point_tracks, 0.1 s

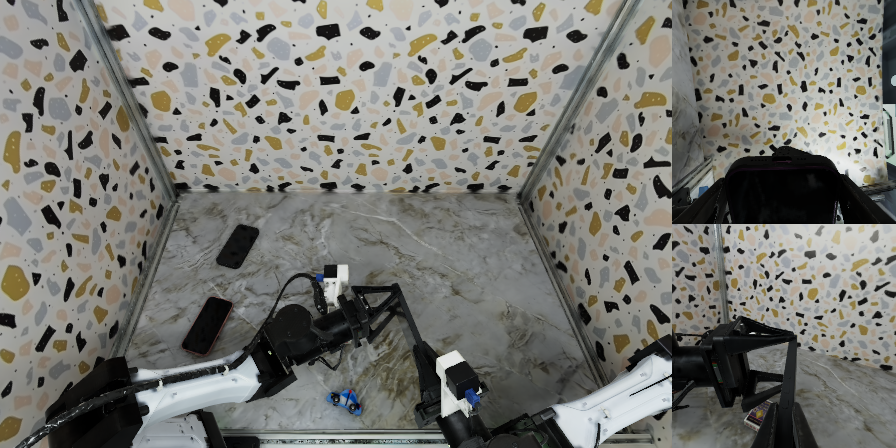R 134 199 578, -35 -72 60, 93 -32 17, 10. L 97 140 664, 91 -38 18, -8 -58 -81, 74. Camera 889, 1 -65 -76
0: (466.3, 434.5, 0.507)
1: (413.9, 356.2, 0.575)
2: (431.4, 348.8, 0.581)
10: (329.3, 331.6, 0.642)
11: (391.8, 291.1, 0.625)
12: (389.9, 312.8, 0.702)

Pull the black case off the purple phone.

0: (461.5, 450.4, 0.506)
1: (406.2, 372.6, 0.572)
2: (417.2, 366.5, 0.577)
10: (330.1, 334.9, 0.644)
11: (392.0, 294.7, 0.638)
12: (388.6, 314.2, 0.705)
